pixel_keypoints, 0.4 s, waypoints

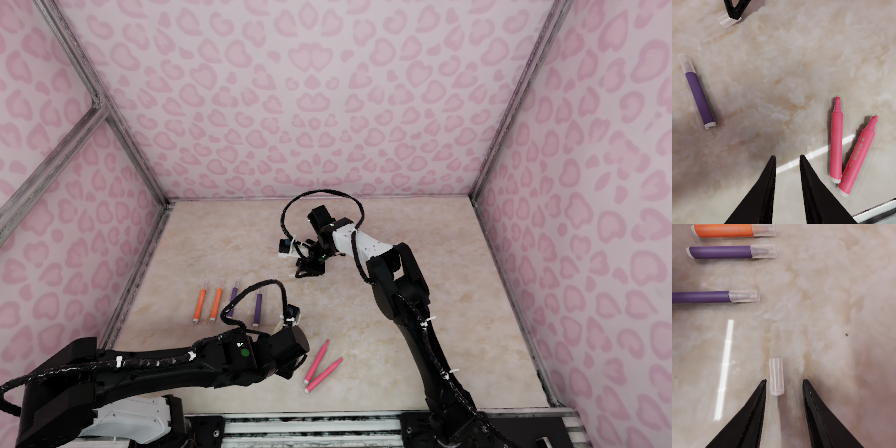R -112 140 1001, -61 54 58, -2 -75 67, 39. L -122 311 807, 16 20 97, 93 30 -22, 27. Camera 881, -1 -64 -77

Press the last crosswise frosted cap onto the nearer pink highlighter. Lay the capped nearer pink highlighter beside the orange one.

R484538492460583483460554489 L462729510486712506473701507
